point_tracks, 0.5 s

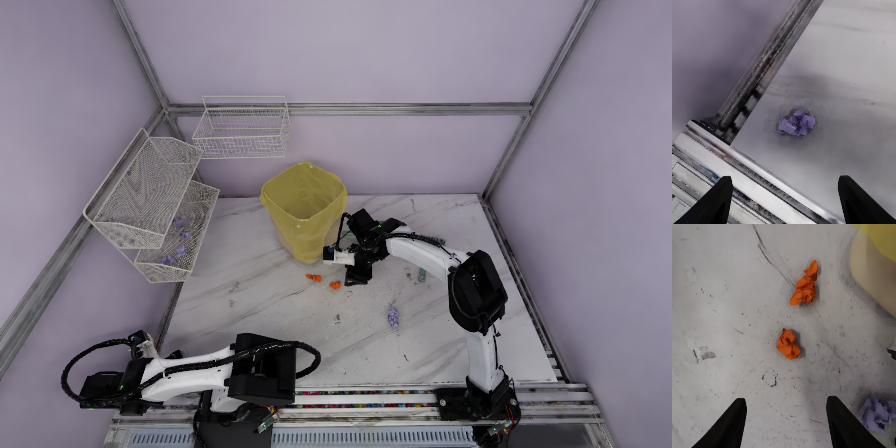R 38 153 924, -41 57 72, 5 -77 64, 57. L -428 366 756, -29 20 93, 84 -40 35, 72. Camera 904, 0 -63 -78
0: (367.6, 254.9, 0.838)
1: (348.2, 285.6, 0.899)
2: (348.8, 263.5, 0.948)
10: (151.4, 384.5, 0.644)
11: (183.6, 360.1, 0.772)
12: (144.9, 381.3, 0.740)

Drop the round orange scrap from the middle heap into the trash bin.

0: (367.6, 254.9, 0.838)
1: (348.2, 285.6, 0.899)
2: (348.8, 263.4, 0.948)
10: (153.2, 383.3, 0.650)
11: (185.7, 356.1, 0.778)
12: (147.2, 375.9, 0.749)
